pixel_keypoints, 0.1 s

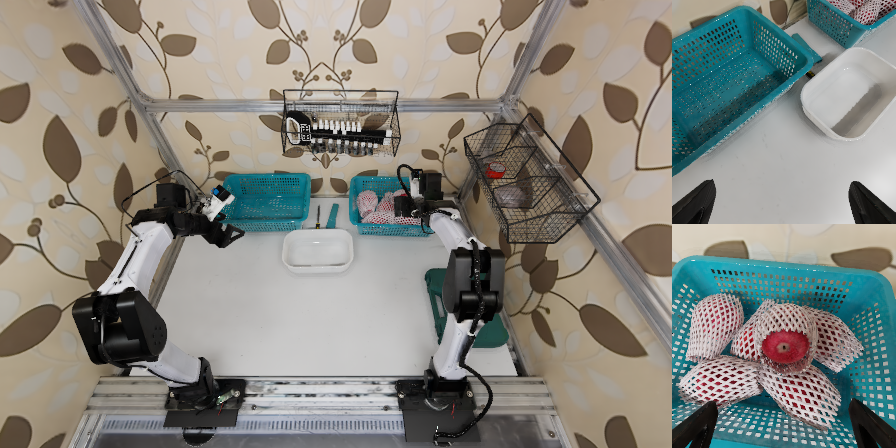R 254 -66 977, -4 -13 99, 100 -5 3, 94. L -312 4 849, 50 2 87, 74 51 -44, 94. Camera 890, -1 -63 -78

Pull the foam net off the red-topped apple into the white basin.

R583469534556472531587471531 L358500500
